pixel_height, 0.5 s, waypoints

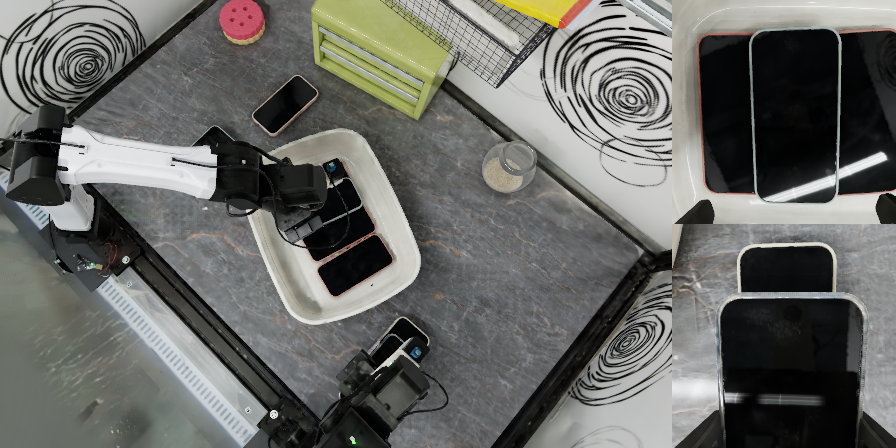R 78 814 -75, 23 94 24, 73 0 -68, 76. L -67 817 243, 29 95 15, 45 1 -89, 93. Camera 902, 0 97 24, 100 0 0

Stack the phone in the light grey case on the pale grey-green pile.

R395358075500499500486 L323203048493502497501
